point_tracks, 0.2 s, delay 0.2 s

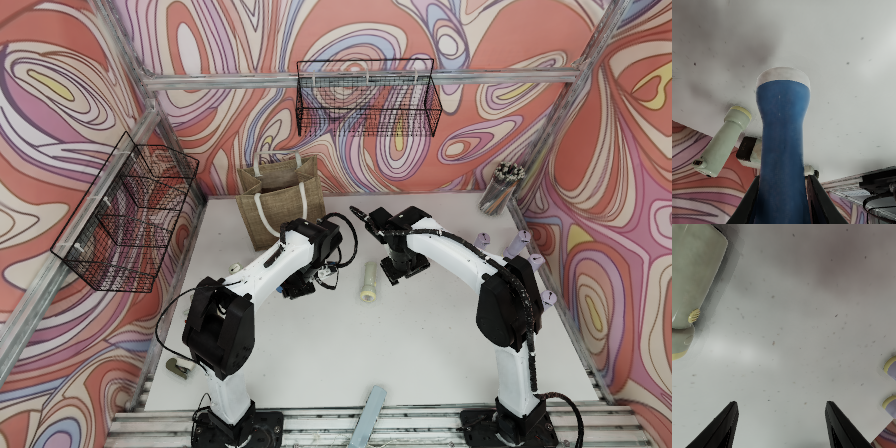R 191 139 871, 25 53 81, 89 -46 3, 64. L -130 165 826, -43 51 75, 39 85 -36, 33. Camera 882, -2 -63 -78
0: (403.2, 255.4, 0.774)
1: (392.9, 282.6, 0.870)
2: (420.2, 268.3, 0.872)
10: (301.6, 269.6, 0.736)
11: (288.9, 297.9, 0.817)
12: (282.0, 278.9, 0.836)

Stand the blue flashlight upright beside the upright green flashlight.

0: (389.0, 258.1, 0.779)
1: (374.1, 278.9, 0.883)
2: (404.4, 272.4, 0.880)
10: (283.7, 269.8, 0.740)
11: (264.2, 292.6, 0.817)
12: (263.5, 285.2, 0.826)
